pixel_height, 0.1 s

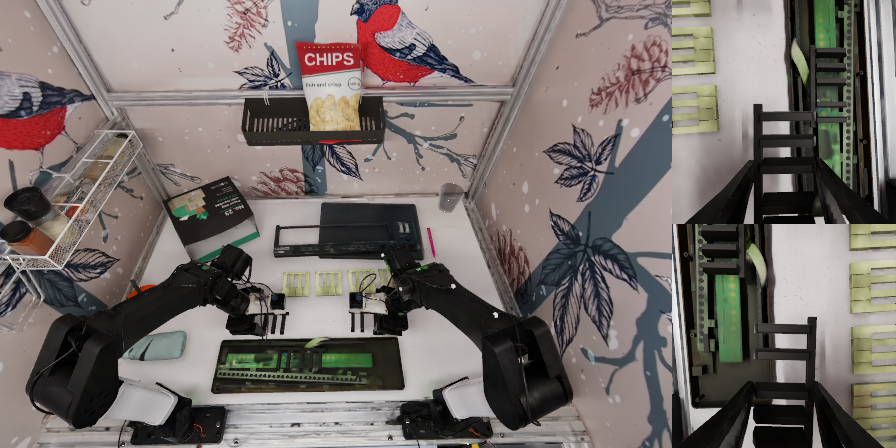R 104 794 349, -39 92 2, 4 -1 100, 57. L -191 787 343, 42 91 -2, -2 -1 -100, 57. Camera 874, 0 76 65, 100 0 0

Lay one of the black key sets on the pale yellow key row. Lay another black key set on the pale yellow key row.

R383309085499494503489 L272310084499498501489
